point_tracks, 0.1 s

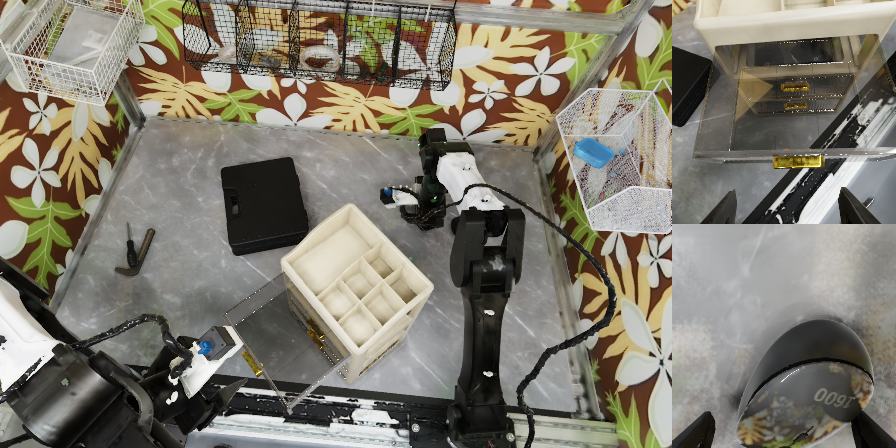R 220 -28 1026, 3 43 90, 7 -90 43, 83. L -162 208 609, 53 -8 84, 63 71 -33, 66. Camera 887, 3 -52 -86
0: (433.9, 188.0, 0.918)
1: (425.2, 231.5, 1.004)
2: (424.4, 194.7, 1.048)
10: (152.1, 401.4, 0.508)
11: (242.1, 390.2, 0.595)
12: (210.7, 342.4, 0.623)

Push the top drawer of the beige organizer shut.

0: (437.7, 178.3, 0.859)
1: (426.1, 223.2, 0.951)
2: (425.6, 183.3, 0.990)
10: (149.7, 409.9, 0.521)
11: (243.7, 388.8, 0.599)
12: (210.3, 343.0, 0.628)
